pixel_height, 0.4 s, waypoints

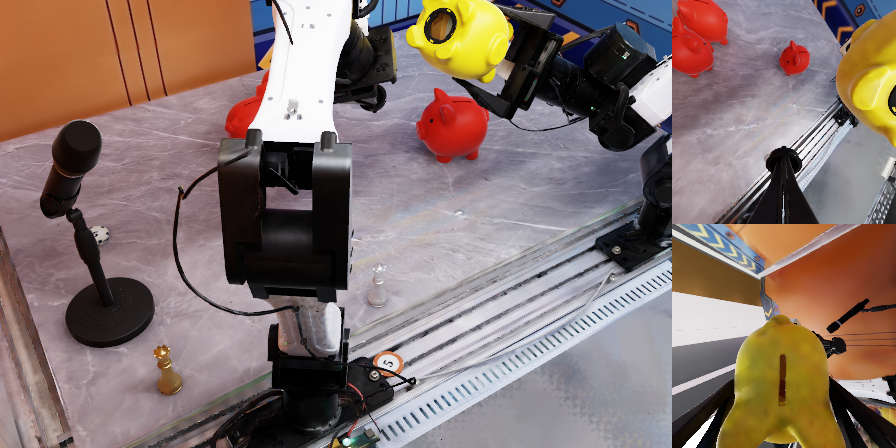R 181 405 802, -87 -48 -13, -40 84 -38, 94. L 40 434 730, 33 80 51, 94 -30 -14, 1. Camera 712, 0 66 75, 100 0 0

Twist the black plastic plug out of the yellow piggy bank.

R480045308500500500459 L337189117452498532499
